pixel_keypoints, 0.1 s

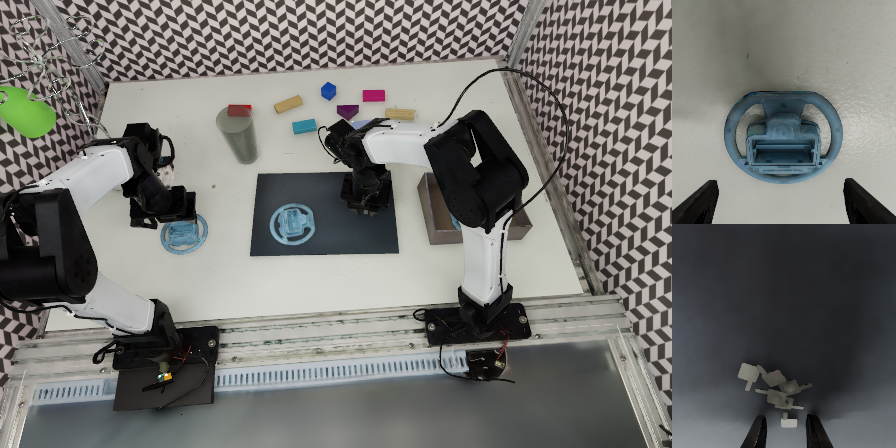R 66 -31 938, 3 47 88, 98 15 -12, 23. L -348 -5 887, 2 44 90, 99 -12 4, 83. Camera 836, -2 -46 -89

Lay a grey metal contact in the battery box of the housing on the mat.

R531436499523480498536482500 L320461519367497517318505517
